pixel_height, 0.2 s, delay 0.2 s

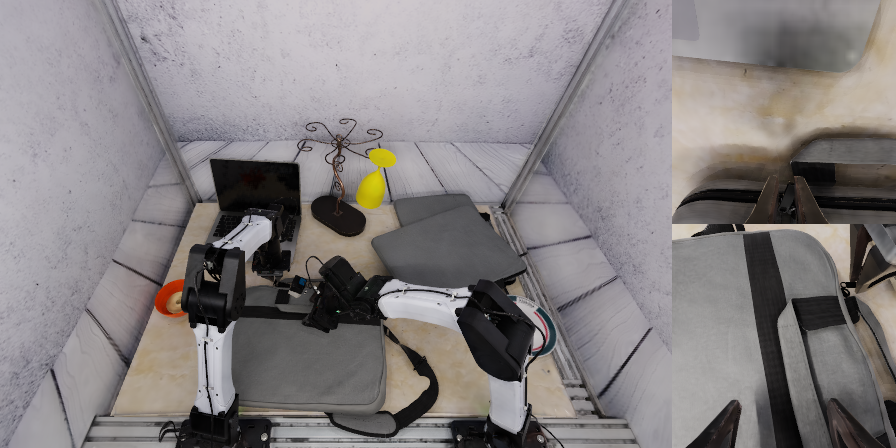R -61 790 398, -64 75 17, 26 1 97, 60. L -173 832 527, -1 100 -2, 100 1 4, 10. Camera 876, 1 75 66, 100 -1 0

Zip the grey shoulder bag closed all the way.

R310306079500489500499 L276277044500500500490
